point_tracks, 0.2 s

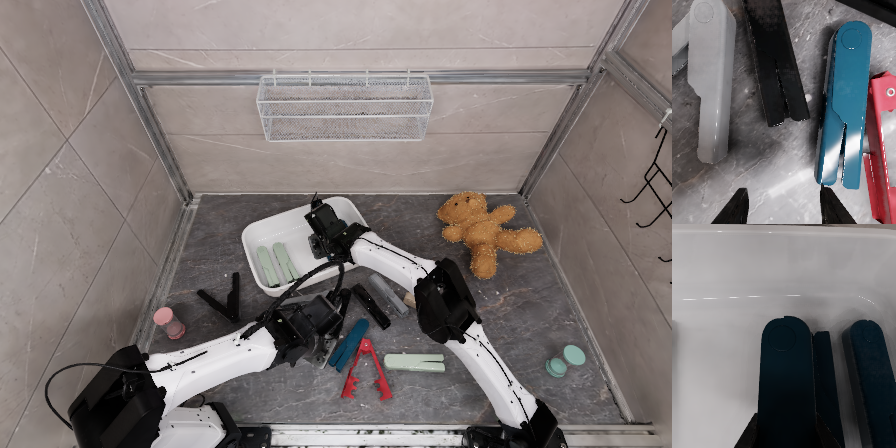R -33 47 1014, -19 -1 98, 93 -32 18, 30. L -39 275 813, 20 33 92, 86 39 -32, 42. Camera 879, -1 -64 -77
0: (332.3, 243.2, 0.896)
1: (316.5, 243.3, 1.009)
2: (332.7, 237.7, 1.018)
10: (304.7, 342.3, 0.703)
11: (330.8, 350.2, 0.803)
12: (307.9, 336.6, 0.824)

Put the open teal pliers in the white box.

0: (329.1, 251.6, 0.936)
1: (313.3, 249.8, 1.047)
2: (323.7, 245.8, 1.055)
10: (324.5, 349.2, 0.699)
11: (351.2, 355.0, 0.798)
12: (328.9, 339.2, 0.821)
